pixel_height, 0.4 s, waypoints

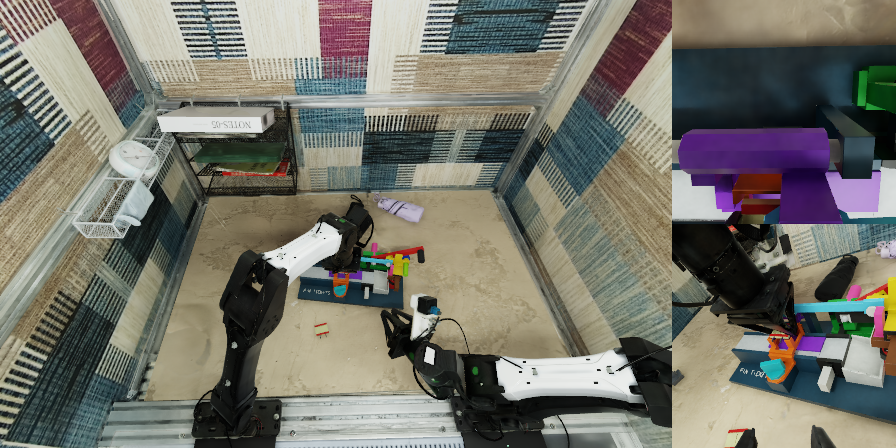R 120 695 292, -44 26 86, 85 42 32, 29. L 10 778 471, 2 98 22, 99 0 -12, 35. Camera 863, -1 78 63, 100 1 0

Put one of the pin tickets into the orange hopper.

R390315168500500500499 L342267088500500500497
